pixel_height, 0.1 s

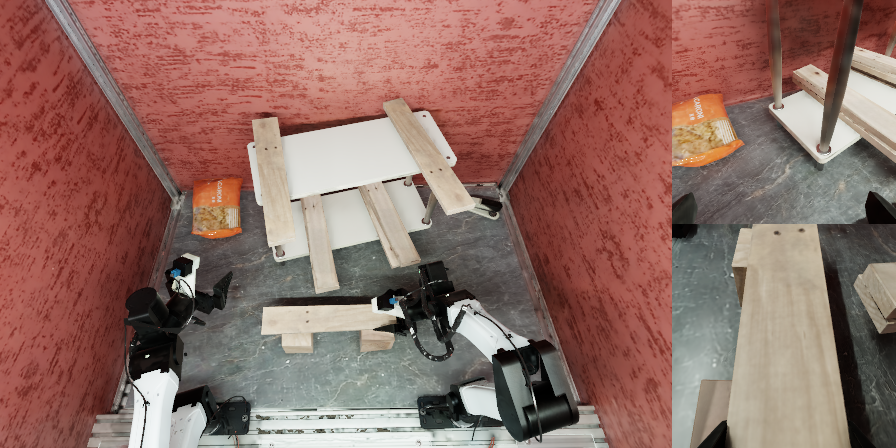R 92 901 315, -83 56 3, -3 -10 99, 61. L -310 768 382, 34 24 91, 94 2 -35, 93. Camera 1005, -1 83 56, 100 2 0

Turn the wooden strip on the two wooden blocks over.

R378325096487498501487 L216271212496499498499
